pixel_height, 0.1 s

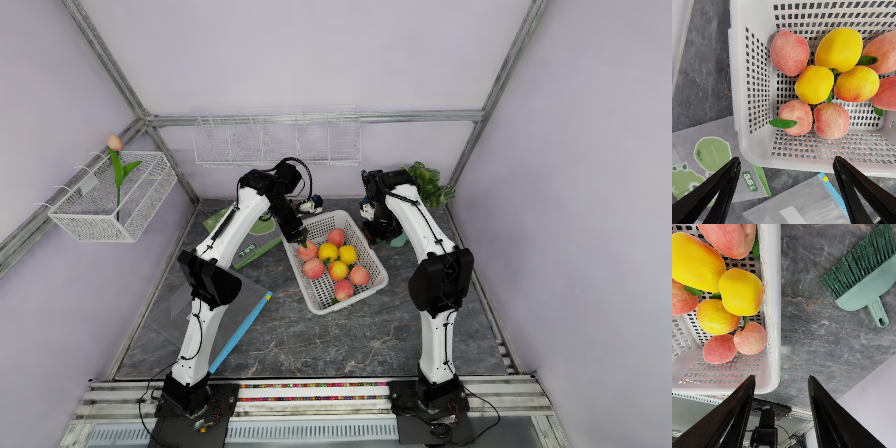R 132 619 435, 1 100 0, 91 -1 41, 57. L -130 618 487, 21 96 17, 44 6 -89, 91. Camera 791, 0 77 64, 100 0 0

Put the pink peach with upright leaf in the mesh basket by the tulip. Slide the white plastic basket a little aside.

R379243173499500500499 L300236146495503501495
